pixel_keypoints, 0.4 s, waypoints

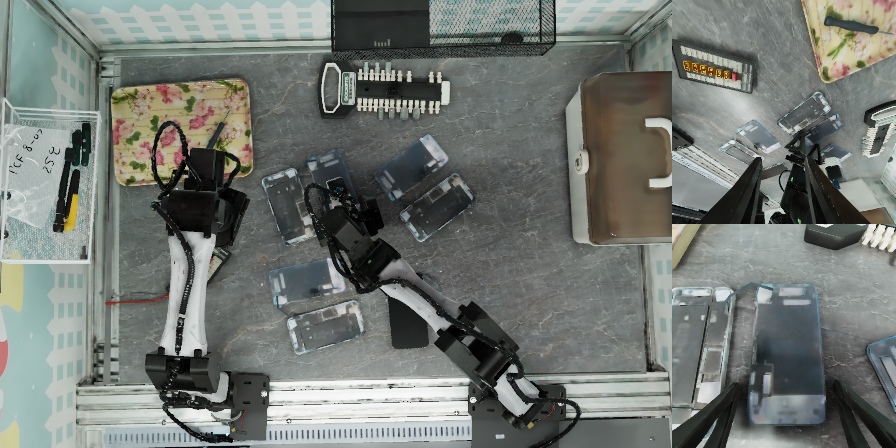R 11 -32 1453, -22 -50 84, 94 -35 4, 92. L -190 -10 1270, 13 6 99, 34 -94 1, 43. Camera 1457, 0 -9 -100

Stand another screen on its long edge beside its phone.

R520523509481495511533466509 L378485500405466500391518500
